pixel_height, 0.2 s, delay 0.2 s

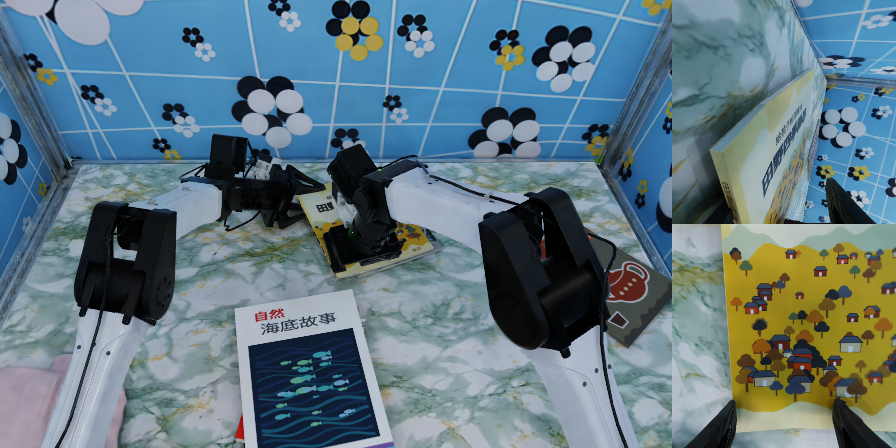R 34 689 559, -16 95 27, 93 5 36, 68. L -41 682 701, 87 38 30, 36 -92 15, 58. Camera 716, 0 73 68, 100 0 0

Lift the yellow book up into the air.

R353264023497502502499 L317199032499498500501
